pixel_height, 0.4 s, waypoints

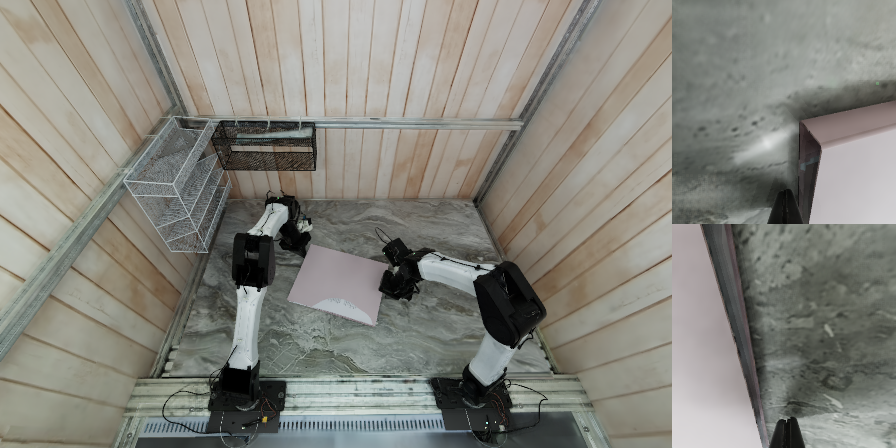R 177 855 410, -22 97 5, 91 23 -36, 0. L -118 862 580, 32 94 -12, 89 -34 -30, 0. Camera 876, 0 76 65, 100 -1 0

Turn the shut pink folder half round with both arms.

R387295018499499501500 L302254013502497503500
